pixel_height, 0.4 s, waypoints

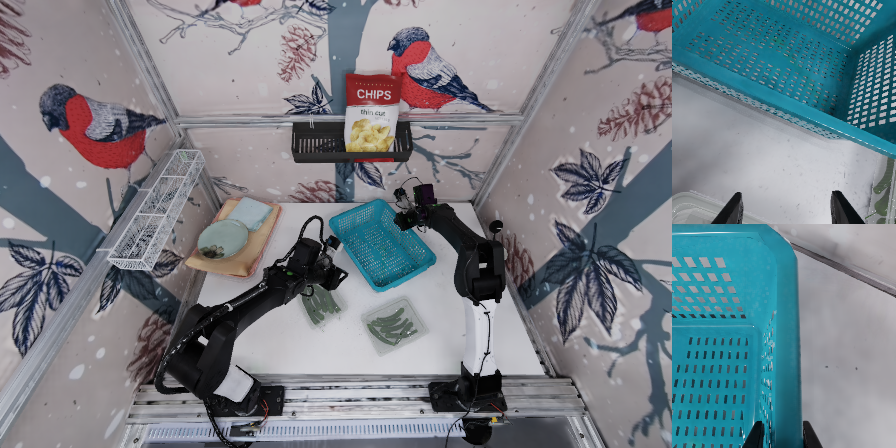R 242 806 687, -31 78 54, 88 2 48, 18. L 6 764 436, 62 65 44, 72 -25 -64, 50. Camera 898, 0 77 64, 100 0 0

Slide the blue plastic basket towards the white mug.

R404219093501506499497 L359277123482525496490
